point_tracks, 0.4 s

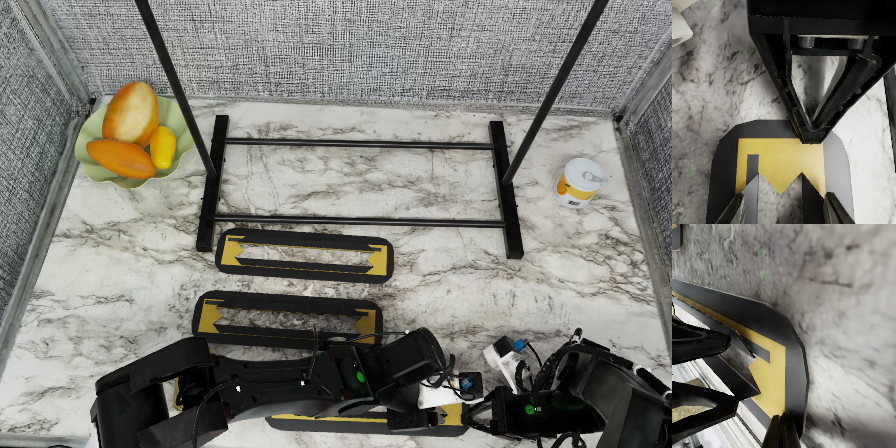R 208 302 842, -72 29 63, 69 38 61, 0. L 155 278 842, 63 41 67, -3 87 -50, 44. Camera 893, 0 -50 -87
0: (544.1, 412.5, 0.766)
1: (466.4, 417.1, 0.836)
2: (473.3, 419.2, 0.848)
10: (392.5, 387.1, 0.762)
11: (436.9, 424.7, 0.826)
12: (434.3, 381.9, 0.858)

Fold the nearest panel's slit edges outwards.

0: (544.6, 411.4, 0.772)
1: (470.2, 418.0, 0.846)
2: (477.8, 419.5, 0.858)
10: (392.2, 386.5, 0.761)
11: (436.2, 424.4, 0.826)
12: (433.6, 381.3, 0.858)
